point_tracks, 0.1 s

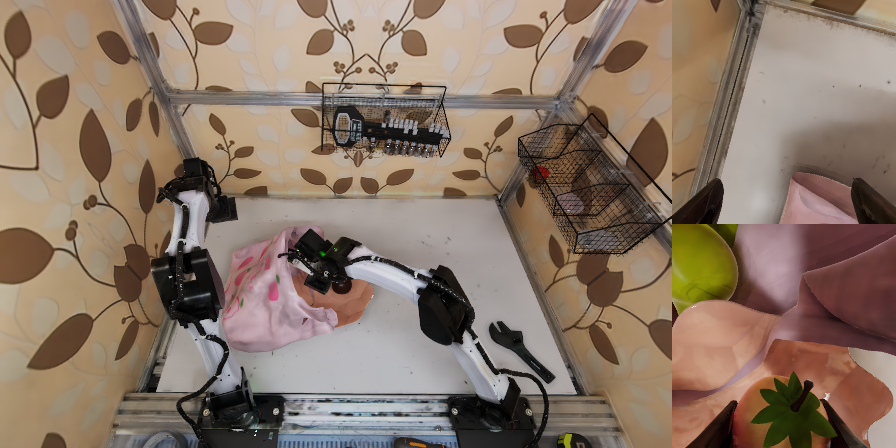R -52 156 948, -23 32 92, 41 -83 39, 54. L -352 -20 953, -12 23 97, 97 -19 16, 86. Camera 917, 1 -63 -77
0: (326.9, 269.1, 0.838)
1: (313.0, 288.3, 0.934)
2: (323.8, 265.8, 0.963)
10: (206.2, 206.1, 0.837)
11: (235.3, 214.2, 0.962)
12: (198.6, 220.7, 0.944)

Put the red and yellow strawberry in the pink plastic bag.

0: (324.8, 271.3, 0.775)
1: (295.6, 285.0, 0.857)
2: (309.3, 264.2, 0.891)
10: (206.2, 206.1, 0.837)
11: (235.4, 214.2, 0.962)
12: (198.6, 220.7, 0.944)
